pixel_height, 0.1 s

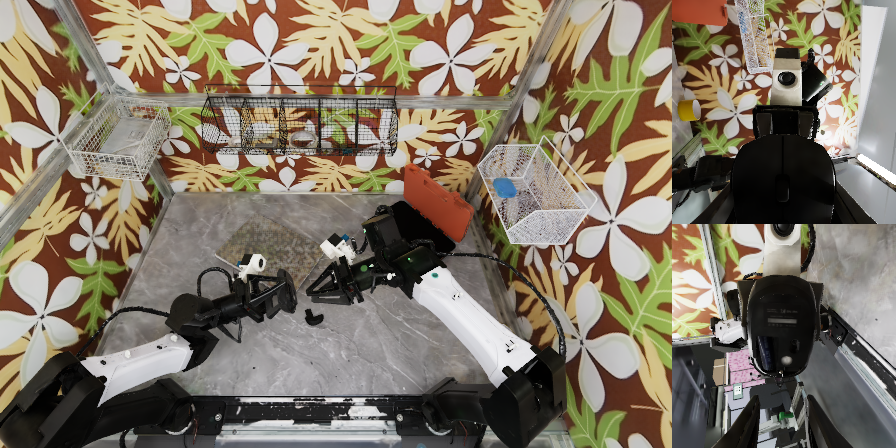R -39 592 296, -93 29 -25, 27 96 8, 32. L -103 607 317, 94 -26 24, -26 -97 -4, 57. Camera 882, 1 78 63, 100 -1 0

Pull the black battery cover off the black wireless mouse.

R315294290500501500497 L285288275500500500474
